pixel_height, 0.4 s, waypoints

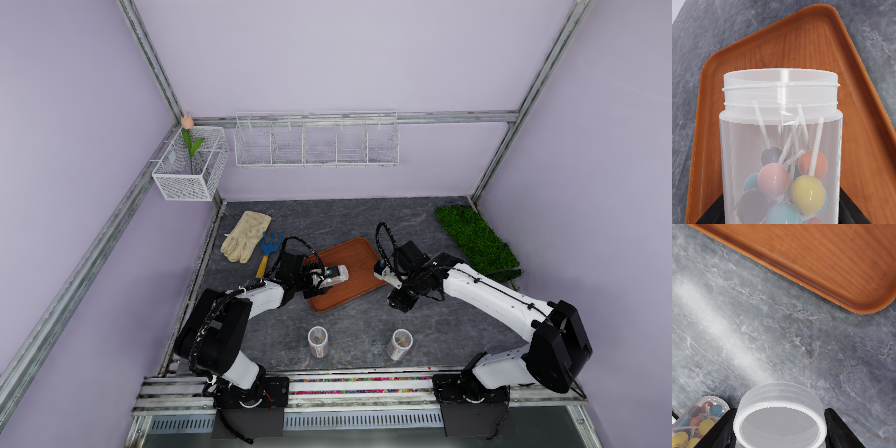R 184 789 359, -23 96 14, 61 3 79, 56. L -32 832 449, 63 63 44, 25 37 -89, 55. Camera 894, 0 77 64, 100 0 0

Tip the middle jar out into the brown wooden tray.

R403301046481538478487 L313271044496475554486
